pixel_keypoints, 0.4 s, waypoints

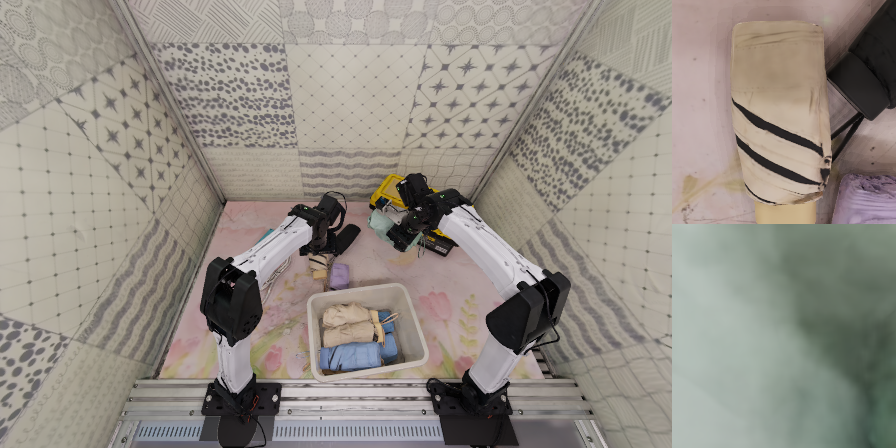R 202 26 747, -7 27 96, 66 -71 24, 69. L -58 84 795, -3 36 93, 100 -6 5, 68. Camera 800, 1 -63 -77

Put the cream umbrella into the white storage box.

R578496503559521509568504496 L480522514496535515467539511
